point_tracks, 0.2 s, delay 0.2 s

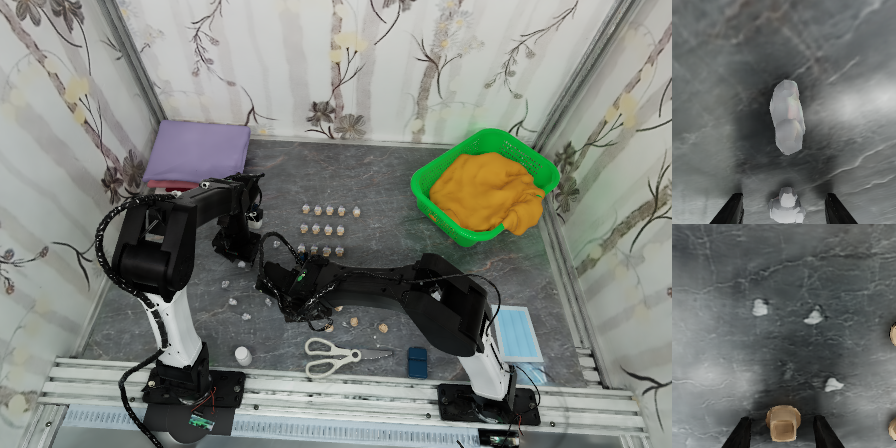R -66 199 903, -6 33 94, 99 -12 10, 37. L -238 92 971, -5 65 76, 95 27 -16, 43. Camera 877, 2 -56 -83
0: (306.9, 301.9, 0.789)
1: (295.5, 310.5, 0.900)
2: (319.9, 307.1, 0.905)
10: (234.8, 230.4, 0.880)
11: (253.1, 264.1, 0.966)
12: (230.4, 257.1, 0.976)

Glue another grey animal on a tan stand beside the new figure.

0: (306.9, 302.1, 0.790)
1: (298.5, 310.5, 0.900)
2: (316.7, 307.9, 0.905)
10: (234.9, 230.7, 0.880)
11: (250.4, 263.5, 0.968)
12: (232.9, 258.1, 0.975)
